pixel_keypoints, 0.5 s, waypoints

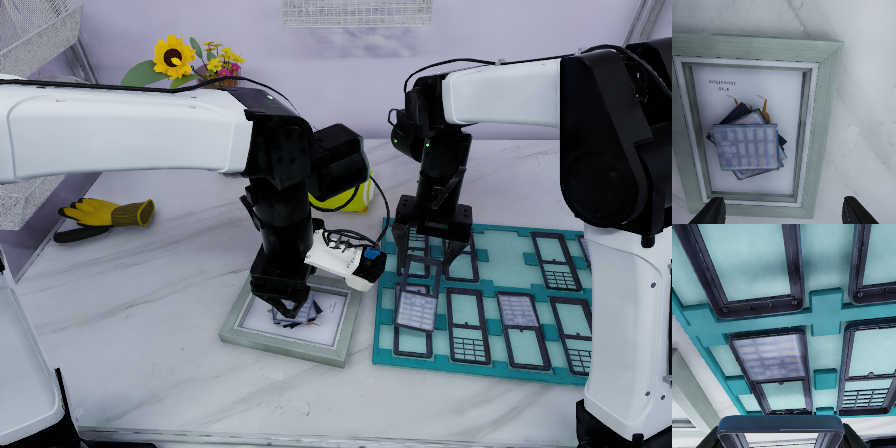R 132 57 633, -8 89 44, 96 18 -20, 53. L -53 88 565, 4 72 69, -20 68 -70, 60. Camera 558, -2 -73 -68

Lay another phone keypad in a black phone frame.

R640418565608522552646530561 L445509608445630596460566588
